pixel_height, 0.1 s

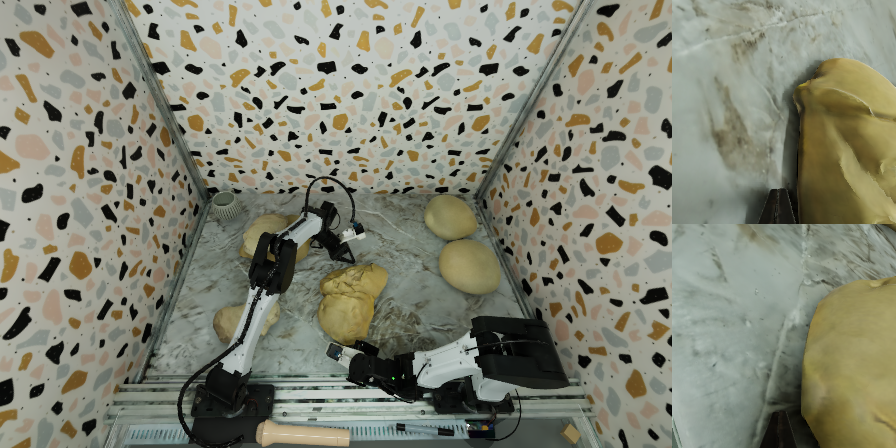R 38 856 242, -55 65 52, 41 -33 85, 0. L 71 862 550, 69 68 -23, 17 -47 -87, 0. Camera 878, 1 77 64, 100 -2 0

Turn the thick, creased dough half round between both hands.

R345350022500502500500 L352261019498500499501
